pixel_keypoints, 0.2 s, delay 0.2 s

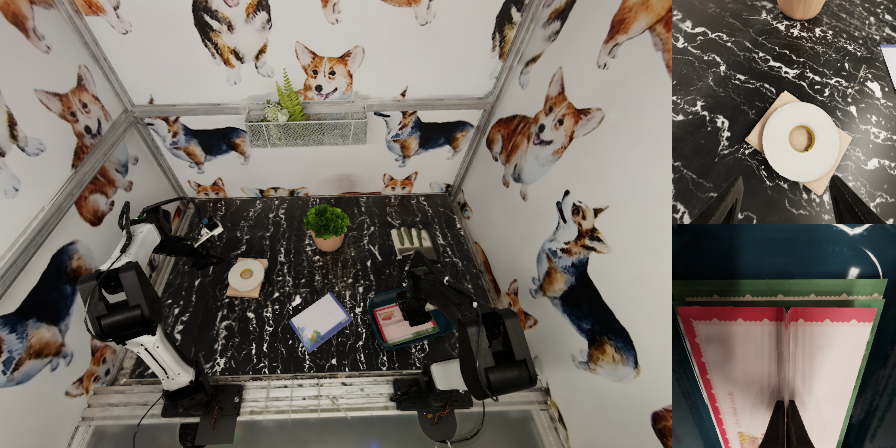R 224 287 867, 4 64 77, 26 73 -63, 2. L -371 93 889, 61 25 75, 52 58 -62, 63. Camera 884, -1 -64 -77

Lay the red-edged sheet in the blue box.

R580613486569622507579657464 L344533500387558496380531503
